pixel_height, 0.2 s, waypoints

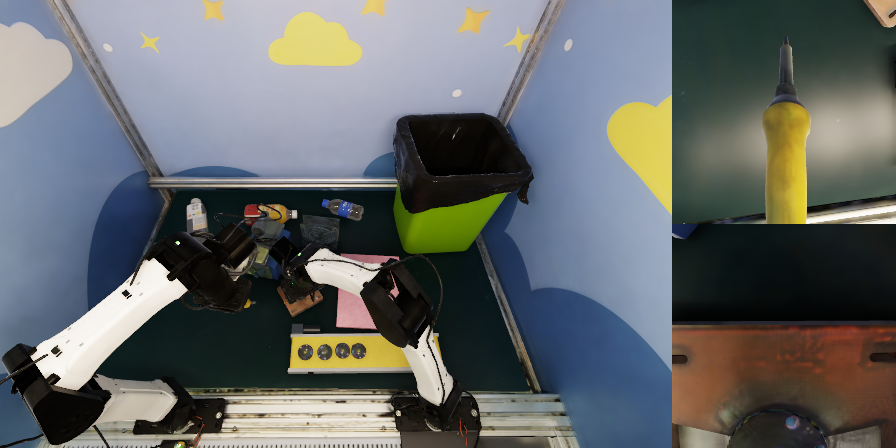R -93 837 434, -14 97 22, 85 0 53, 61. L -224 666 310, 2 99 14, 98 0 -18, 14. Camera 879, 1 77 64, 100 -1 0

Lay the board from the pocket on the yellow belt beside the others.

R301292032500500500501 L234304213500500500486
